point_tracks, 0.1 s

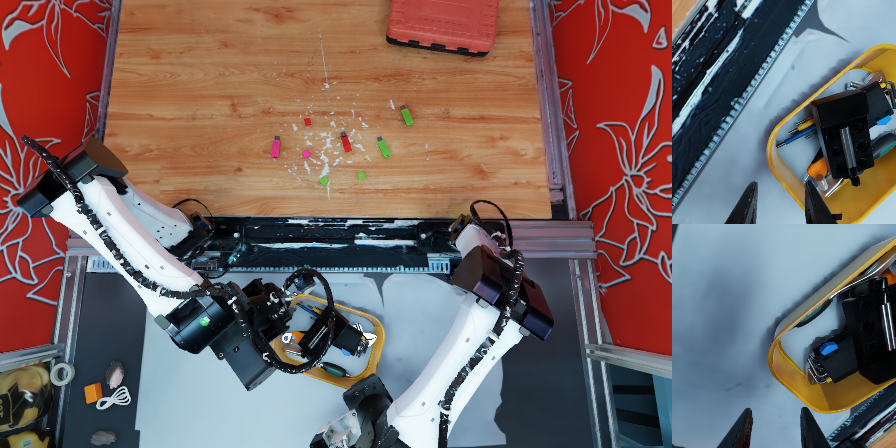R 59 312 659, -5 13 99, -53 -85 8, 32. L -96 153 691, 40 3 92, 54 80 -27, 31. Camera 843, 0 -19 -98
0: (379.6, 422.5, 0.540)
1: (376.0, 407.7, 0.656)
2: (360.6, 382.3, 0.661)
10: (246.3, 316.8, 0.581)
11: (292.6, 315.9, 0.684)
12: (279.1, 292.8, 0.698)

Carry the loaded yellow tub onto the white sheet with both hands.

done
